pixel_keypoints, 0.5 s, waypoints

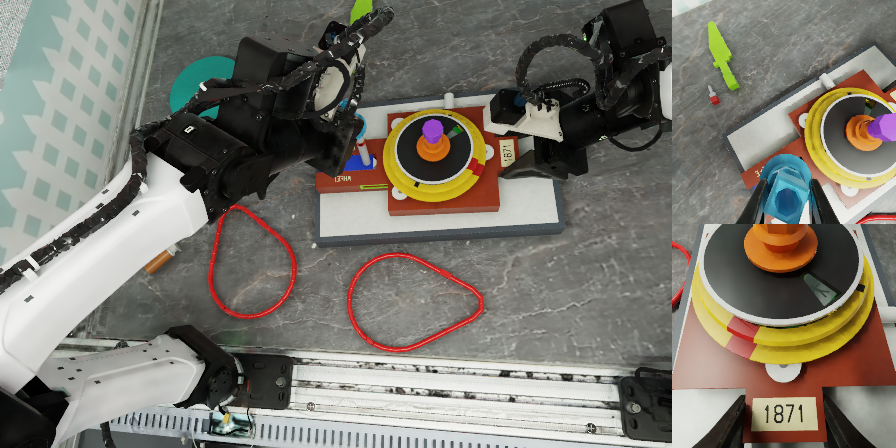R 238 -95 694, -56 24 79, 4 -95 32, 50. L 9 -127 630, 47 -30 83, 82 48 -30, 25. Camera 712, -20 -31 -93

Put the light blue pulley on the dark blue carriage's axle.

R756342500673410510672381491 L457375485521354485508343475
